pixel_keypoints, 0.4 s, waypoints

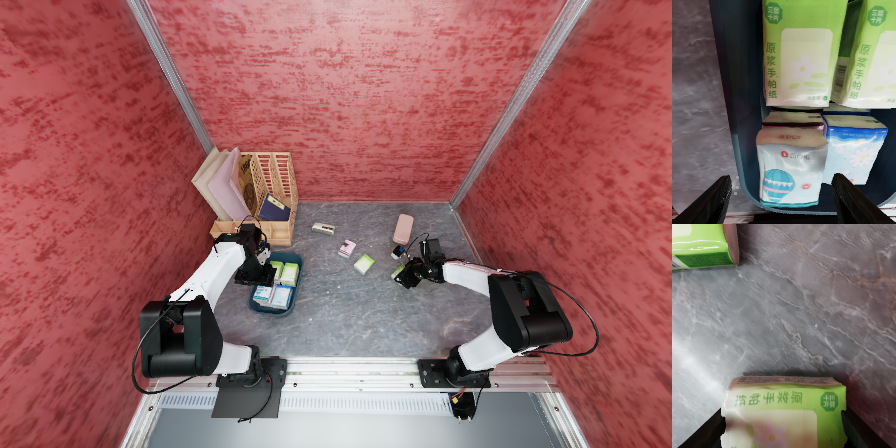R 266 200 842, -35 29 89, 71 -54 45, 65. L -260 205 723, -1 64 77, 100 8 -5, 70. Camera 797, 1 -63 -77

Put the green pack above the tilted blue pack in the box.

R588565470560579476571562471 L389586402421605427391600430
